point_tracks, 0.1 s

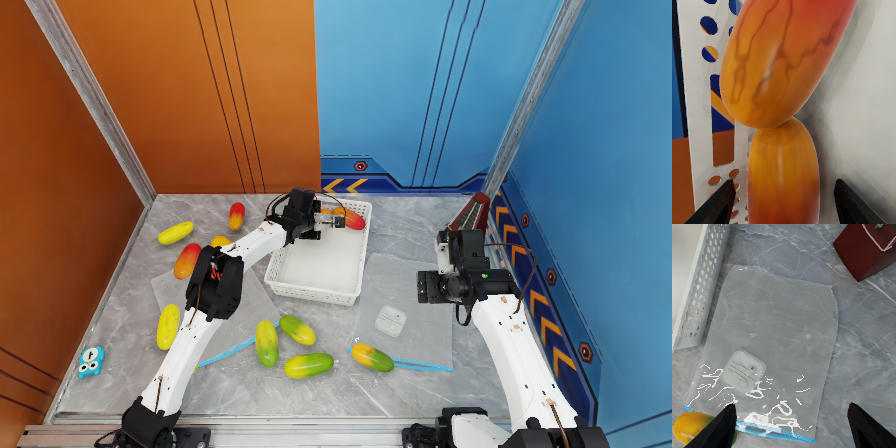R 233 142 805, -2 18 98, 100 -3 3, 81. L -60 -20 1134, 30 -13 95, -1 99 14, 73. Camera 890, 1 -65 -76
0: (458.0, 286.6, 0.687)
1: (416.8, 287.5, 0.804)
2: (461.1, 286.1, 0.807)
10: (302.4, 222.2, 1.021)
11: (317.0, 232.1, 1.141)
12: (317.1, 203.0, 1.128)

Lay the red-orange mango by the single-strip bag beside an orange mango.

0: (458.1, 286.7, 0.687)
1: (416.7, 287.6, 0.804)
2: (461.3, 286.2, 0.806)
10: (302.0, 221.7, 1.030)
11: (316.2, 230.7, 1.149)
12: (316.5, 205.0, 1.139)
